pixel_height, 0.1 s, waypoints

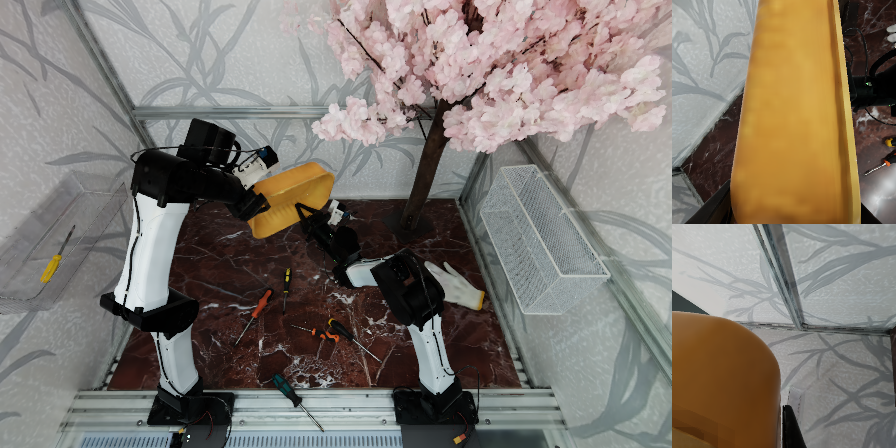R -109 629 587, -67 -31 68, -28 95 16, 2. L -184 487 489, 32 77 55, 63 26 -73, 64. Camera 888, 0 77 64, 100 0 0

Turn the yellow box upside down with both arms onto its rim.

R300207258498500501498 L258198397497501501486
